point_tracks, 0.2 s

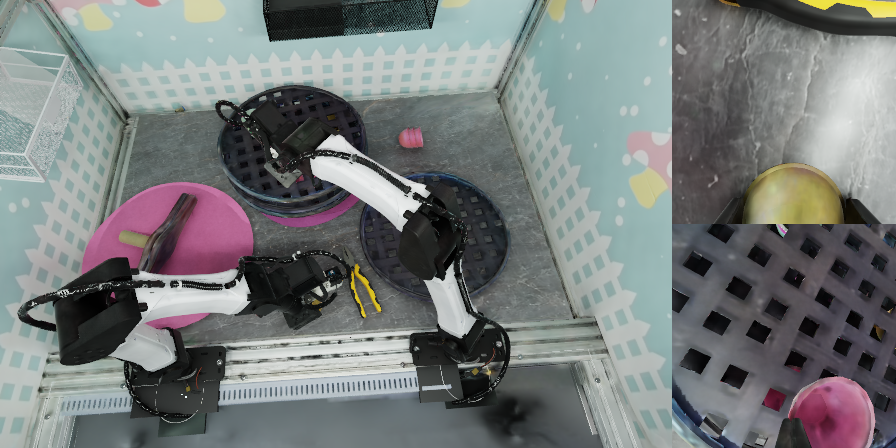R -97 -138 863, -14 -11 98, 69 -72 2, 1. L -62 185 901, 33 29 90, 44 80 -42, 57. Camera 899, -2 -46 -89
0: (293.5, 158.2, 0.744)
1: (288.6, 164.9, 0.862)
2: (295.2, 158.1, 0.863)
10: (286.1, 298.1, 0.793)
11: (316.1, 319.3, 0.885)
12: (302.5, 289.9, 0.917)

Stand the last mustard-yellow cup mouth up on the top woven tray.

0: (290.5, 160.7, 0.757)
1: (289.2, 166.0, 0.876)
2: (295.3, 159.4, 0.875)
10: (280.6, 291.0, 0.748)
11: (310.9, 312.5, 0.842)
12: (299.0, 286.2, 0.869)
